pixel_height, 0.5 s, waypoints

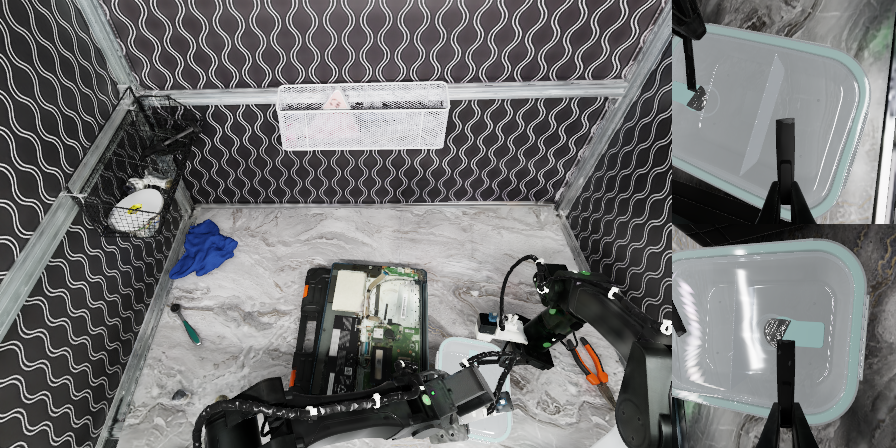R 318 817 316, -43 89 -14, 15 22 96, 9. L 193 816 221, 43 87 23, 10 21 -97, 9. Camera 902, -3 76 65, 100 4 0

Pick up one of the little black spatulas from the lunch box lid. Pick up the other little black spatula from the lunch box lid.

R505360087500500500491 L452411085499500501491
